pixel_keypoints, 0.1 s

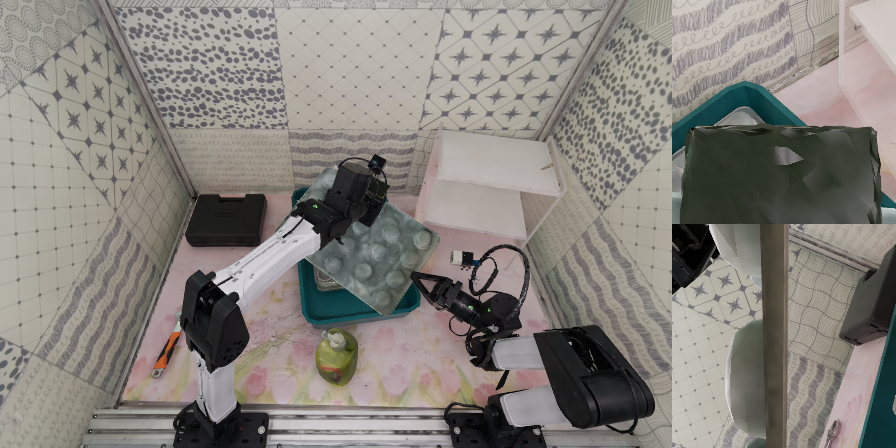R 189 125 777, -82 -51 26, 10 31 95, 4. L 79 -67 812, 39 -28 88, 84 51 -21, 51. Camera 884, 0 -64 -77

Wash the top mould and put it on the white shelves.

R628622495582576495580578487 L499466521530462520508442518
